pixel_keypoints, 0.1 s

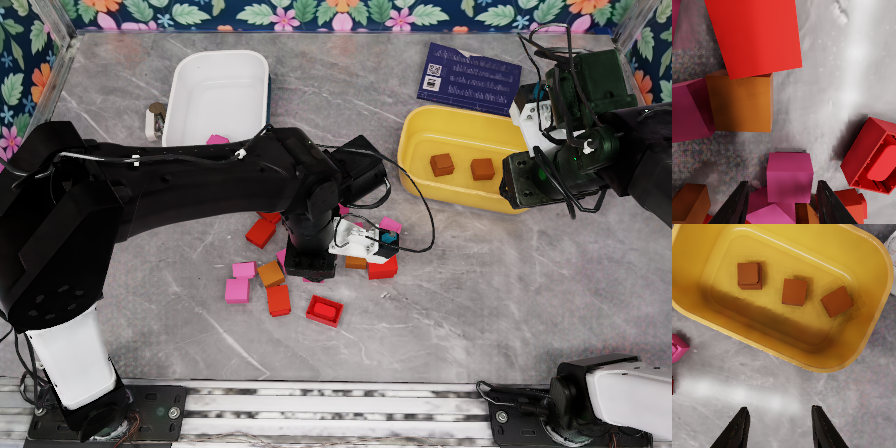R 254 -51 664, -7 10 99, 98 -16 8, 44. L -28 56 724, 3 47 88, -9 88 -47, 49. Camera 701, -1 -48 -88

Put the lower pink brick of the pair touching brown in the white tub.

R732417500664450500704439500 L477507518479597512484531516
